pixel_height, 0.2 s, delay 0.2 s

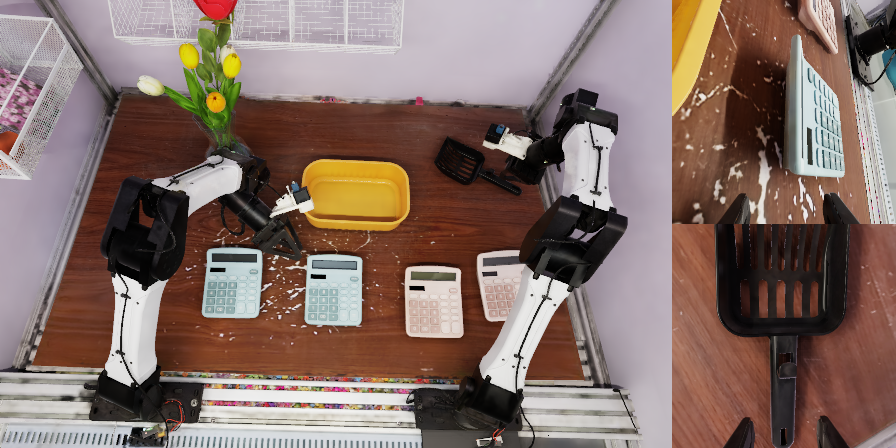R 415 764 517, -23 93 27, 47 -14 87, 39. L -68 792 321, 72 49 -50, 1 -72 -70, 45. Camera 840, 2 90 44, 100 -2 0

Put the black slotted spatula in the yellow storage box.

R494177022498500501499 L292241094539496525502
